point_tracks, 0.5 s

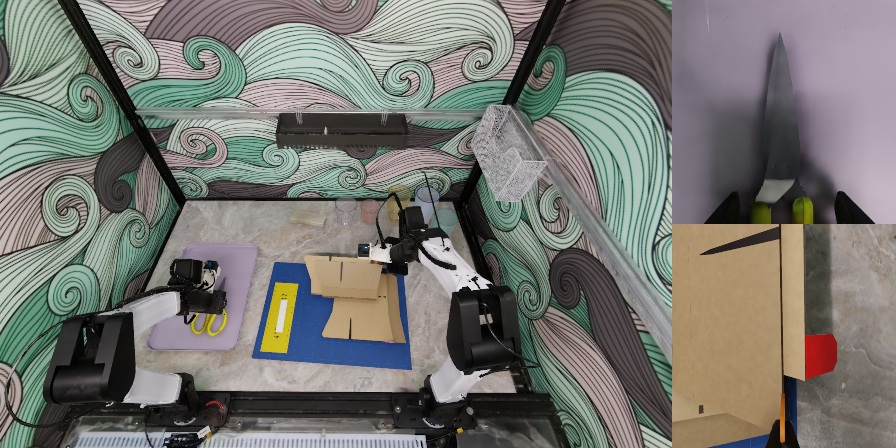R 134 113 894, -39 31 87, 6 -93 37, 1. L -374 242 931, 3 29 96, 100 7 -6, 53. Camera 887, 0 -65 -76
0: (404.6, 252.8, 0.790)
1: (380.9, 265.6, 0.890)
2: (381.0, 258.6, 0.898)
10: (196.9, 300.3, 0.816)
11: (226.9, 303.0, 0.929)
12: (204.0, 301.0, 0.933)

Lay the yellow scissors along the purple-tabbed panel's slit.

0: (404.6, 252.8, 0.790)
1: (380.9, 265.3, 0.891)
2: (381.0, 258.8, 0.898)
10: (196.9, 300.3, 0.816)
11: (221.7, 302.6, 0.930)
12: (209.1, 301.5, 0.932)
